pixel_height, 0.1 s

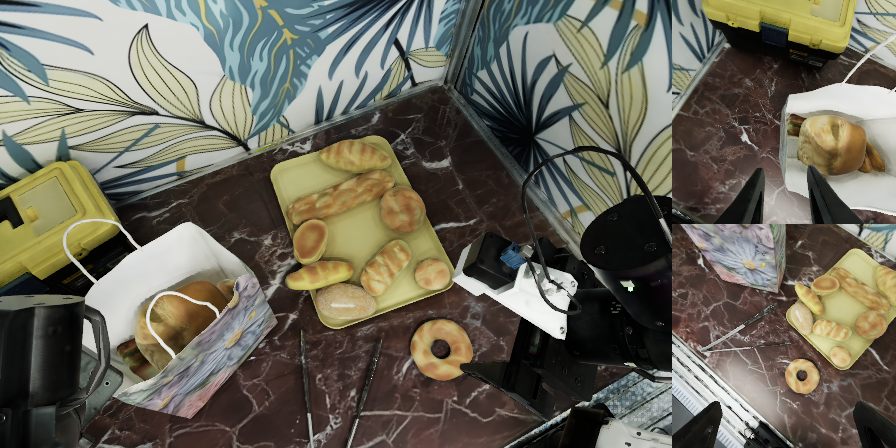R 145 417 105, -53 82 23, 42 1 91, 94. L -271 435 57, -44 81 39, 59 -6 81, 34. Camera 774, -1 89 46, 100 1 0

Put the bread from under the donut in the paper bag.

R490323357500500500499 L057381343501499501501
